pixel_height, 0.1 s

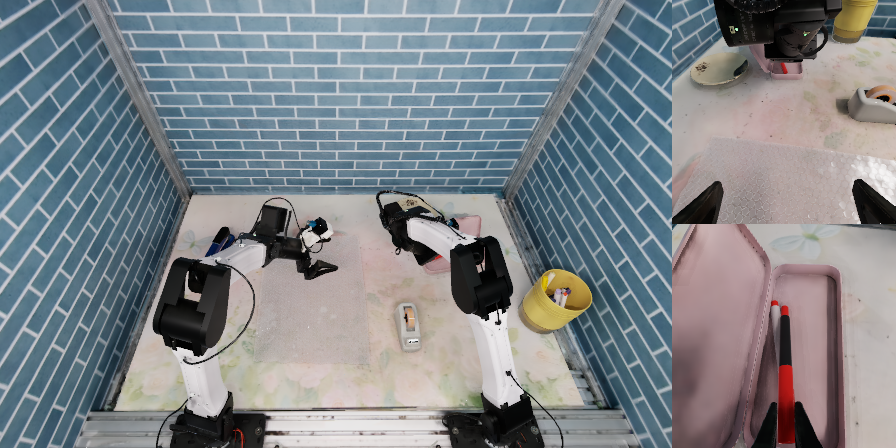R 298 831 590, 67 69 26, 30 7 -95, 12. L -14 757 527, 88 44 17, 20 -1 -98, 93. Camera 887, 0 77 64, 100 0 0

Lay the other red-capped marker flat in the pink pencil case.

R435259030491500499495 L331255127500501499501
